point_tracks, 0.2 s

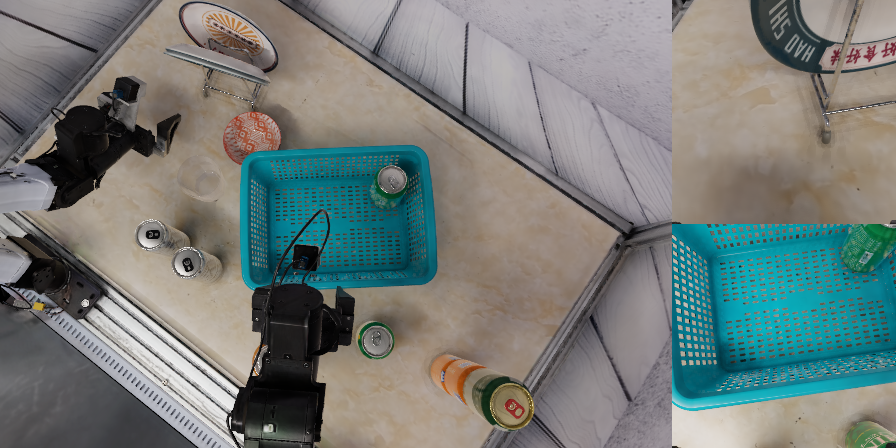R -43 101 698, 5 -40 91, 99 11 -1, 84. L -358 -228 934, 41 -67 62, 87 50 -3, 88. Camera 960, 0 -18 -98
0: (296.9, 343.9, 0.589)
1: (272.2, 288.7, 0.699)
2: (342.2, 296.3, 0.698)
10: (112.2, 142.9, 0.860)
11: (178.2, 121.9, 0.932)
12: (131.5, 95.1, 0.935)

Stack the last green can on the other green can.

0: (308.0, 319.3, 0.606)
1: (288.6, 264.5, 0.717)
2: (356.3, 279.4, 0.712)
10: (112.2, 142.8, 0.860)
11: (178.2, 121.8, 0.932)
12: (131.5, 95.0, 0.935)
